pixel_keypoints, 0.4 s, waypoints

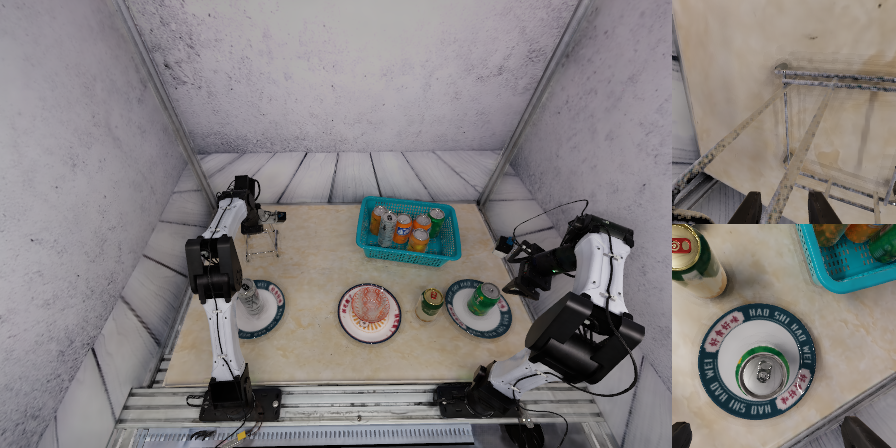R 466 135 754, -33 39 86, 49 -71 51, 88. L -287 7 1025, -4 31 95, 11 95 -30, 27. Camera 875, -1 -67 -75

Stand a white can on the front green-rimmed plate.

R717557500670602497676550502 L406468408417497419416473421
